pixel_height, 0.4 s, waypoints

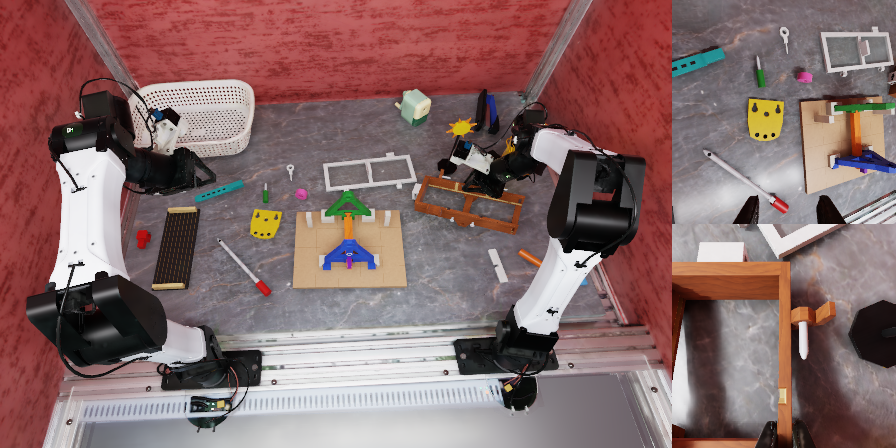R 310 782 543, -46 86 21, 41 0 91, 7. L -270 587 431, 42 82 39, 90 -43 -8, 33. Camera 831, -2 87 49, 100 2 0

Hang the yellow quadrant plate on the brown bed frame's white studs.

R469183060500499500493 L215184207488503509556
